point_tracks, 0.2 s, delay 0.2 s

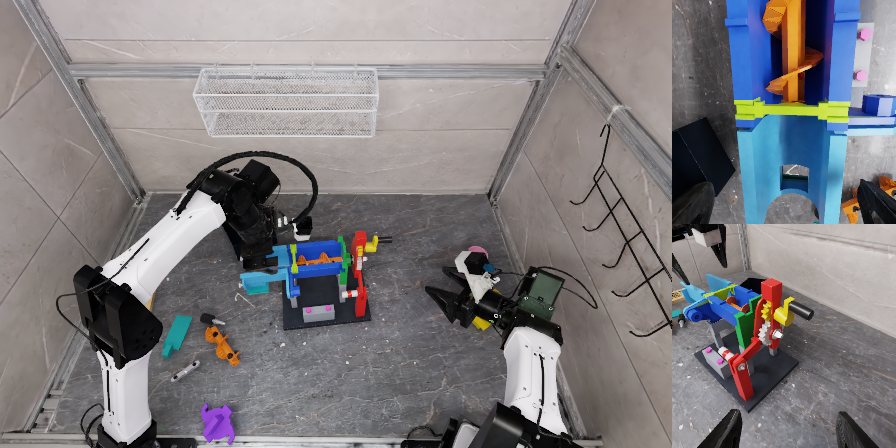R 214 118 759, -71 -34 61, 68 -56 48, 60. L -145 61 828, 21 51 83, 12 83 -54, 92. Camera 873, 0 -65 -76
0: (497.5, 310.0, 0.686)
1: (429.3, 294.2, 0.740)
2: (450.6, 269.6, 0.778)
10: (249.4, 224.1, 0.728)
11: (271.9, 274.1, 0.798)
12: (270.5, 230.3, 0.859)

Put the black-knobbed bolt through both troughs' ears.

0: (497.5, 310.0, 0.686)
1: (429.2, 294.2, 0.740)
2: (450.6, 269.5, 0.778)
10: (223.1, 229.7, 0.719)
11: (243.3, 273.5, 0.797)
12: (246.6, 246.7, 0.836)
